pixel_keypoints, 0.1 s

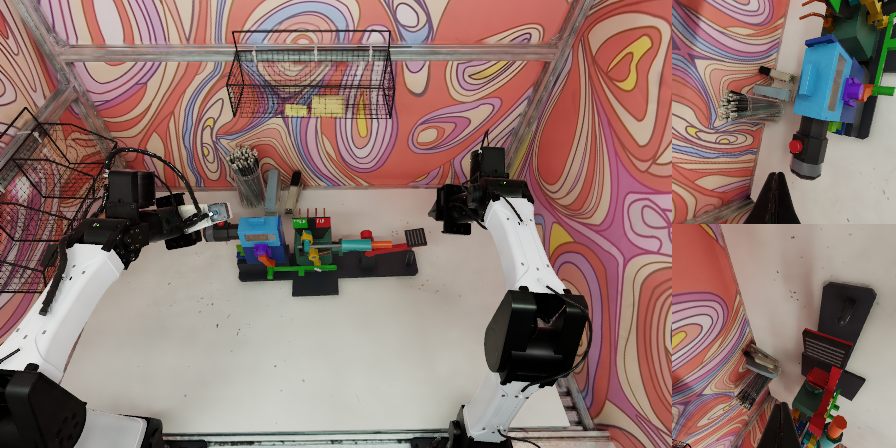R 223 -21 873, -34 10 94, -5 99 -12, 0. L -278 -16 808, 35 -14 92, 20 98 7, 0. Camera 880, 0 -64 -77

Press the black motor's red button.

R633476497598477498598499496 L325504495371503497367480495
